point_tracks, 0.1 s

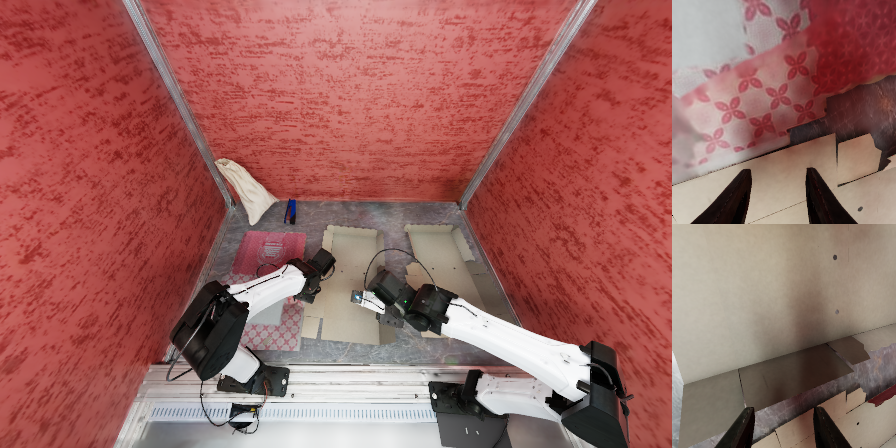R 141 238 668, -14 26 96, 22 -93 29, 40. L -101 228 793, -13 37 92, 27 -88 39, 38. Camera 800, 1 -63 -77
0: (399.1, 306.8, 0.553)
1: (381.1, 313.4, 0.659)
2: (384.4, 292.8, 0.676)
10: (308.2, 283.8, 0.682)
11: (310.2, 279.9, 0.804)
12: (305.1, 296.0, 0.781)

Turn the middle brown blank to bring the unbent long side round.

0: (399.2, 306.9, 0.553)
1: (381.1, 313.3, 0.659)
2: (384.4, 292.9, 0.676)
10: (304.5, 278.2, 0.676)
11: (312.4, 273.6, 0.798)
12: (305.2, 289.0, 0.781)
